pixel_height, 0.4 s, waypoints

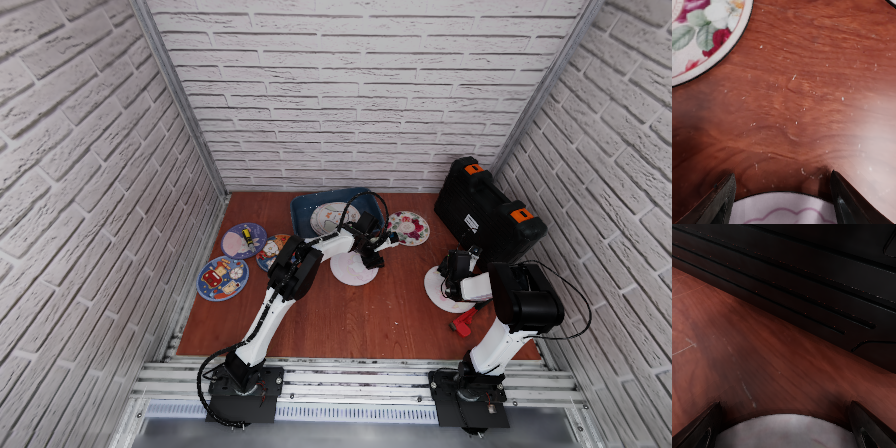R 463 873 487, 50 62 61, 77 0 -63, 90. L 165 872 540, 56 82 14, 22 2 -98, 69. Camera 886, 1 78 63, 100 -1 0

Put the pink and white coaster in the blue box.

R455286000482515505501 L363259003496468507501
